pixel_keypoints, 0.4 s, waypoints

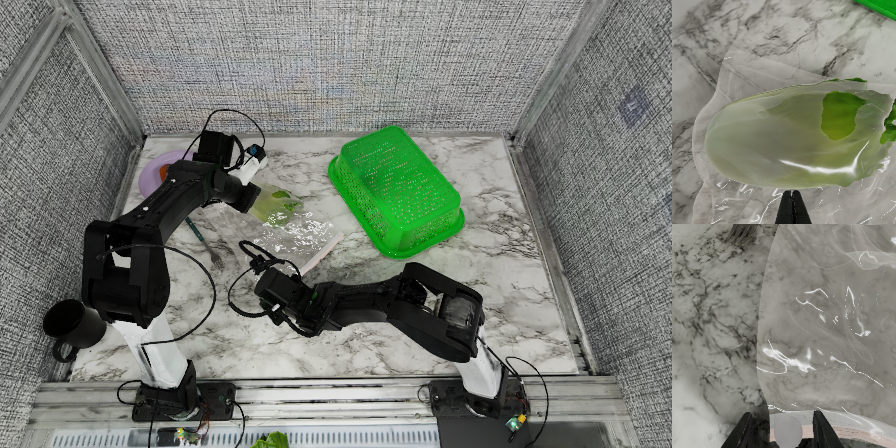R -151 165 921, -50 0 87, 69 -60 40, 35. L -209 -67 952, 26 9 96, 83 49 -27, 0. Camera 894, 2 -52 -85

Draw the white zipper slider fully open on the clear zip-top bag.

R457616500429614502445594499 L390449502418466502412462502
